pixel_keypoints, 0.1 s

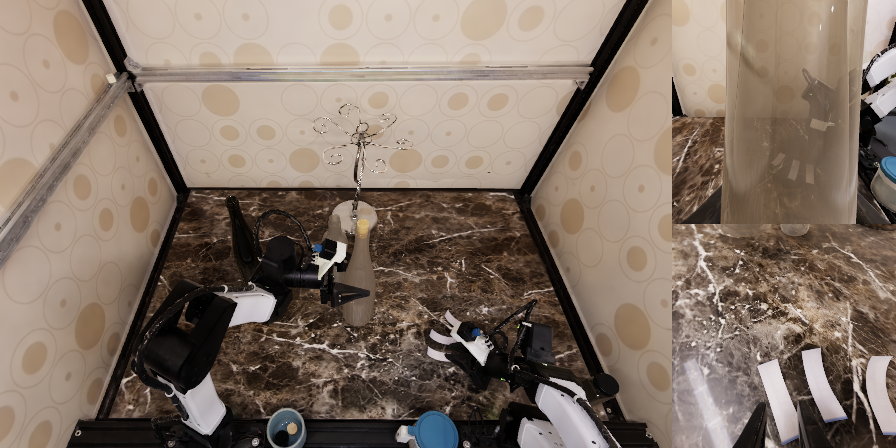R 271 299 848, -66 2 75, 58 -63 52, 24. L 59 119 783, 100 6 -5, -8 76 -65, 66. Camera 899, 0 -63 -77

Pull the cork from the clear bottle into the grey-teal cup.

R673707469615699469624672474 L472586497528597526526571493
